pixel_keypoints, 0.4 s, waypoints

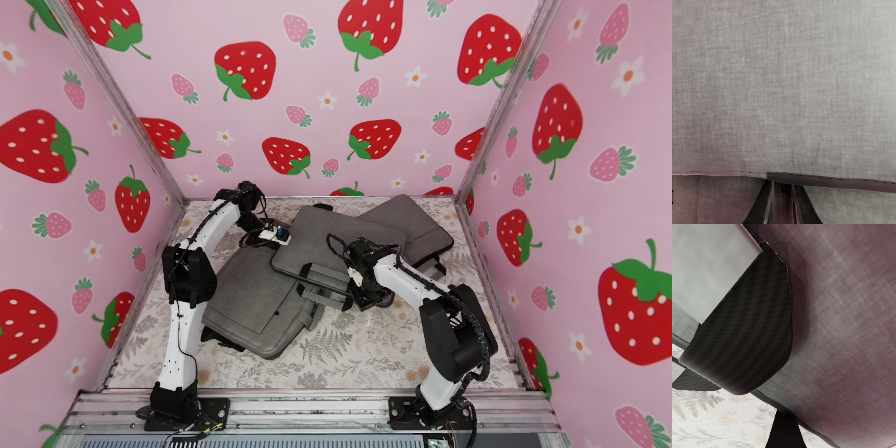R 93 236 865, -3 61 79, 89 -35 30, 0. L -207 73 984, 45 58 68, -36 81 -45, 14. Camera 879, -2 -63 -78

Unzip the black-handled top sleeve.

R534565535527593535533590534 L398519478421553483423546480
